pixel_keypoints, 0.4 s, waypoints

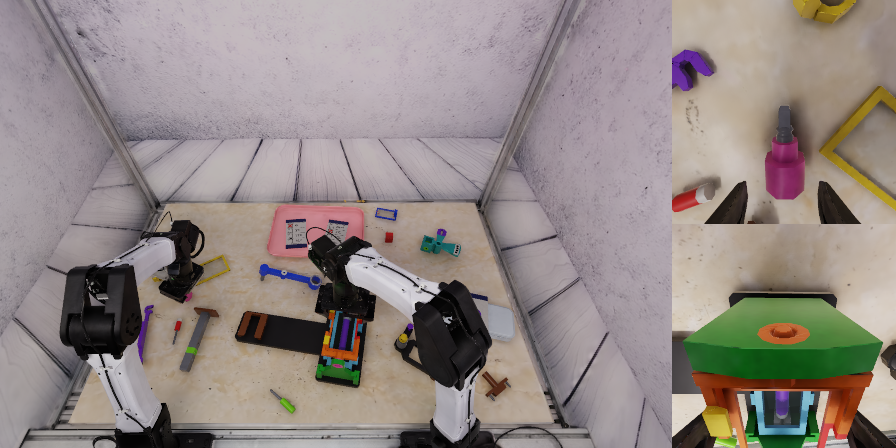R 24 224 860, 1 66 75, 99 11 -12, 82. L -418 189 974, -24 59 77, 34 -70 63, 46. Camera 892, 0 -66 -75

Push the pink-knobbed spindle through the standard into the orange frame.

R510598500490632499529641501 L346574514356590511344616517
